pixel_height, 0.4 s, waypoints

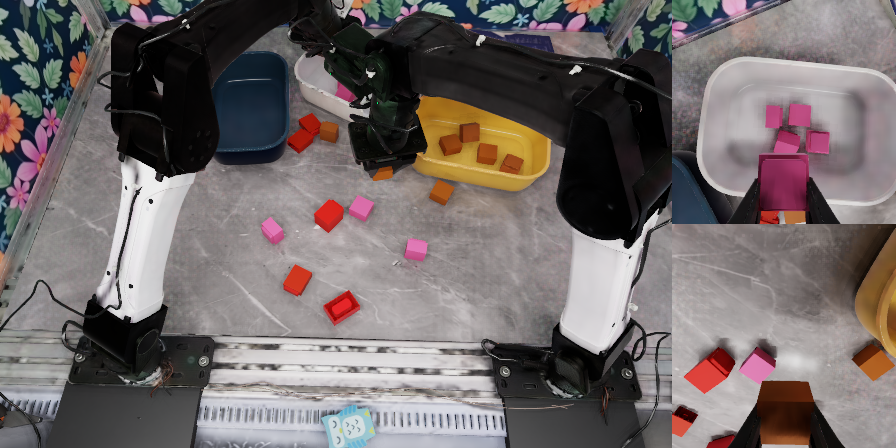R 72 587 420, 0 100 8, 98 -1 19, 31. L 4 552 646, 25 86 45, 89 -2 -46, 31. Camera 693, 0 88 48, 100 0 0

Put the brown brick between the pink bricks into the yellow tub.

R405156125498505502488 L353080067498508503487
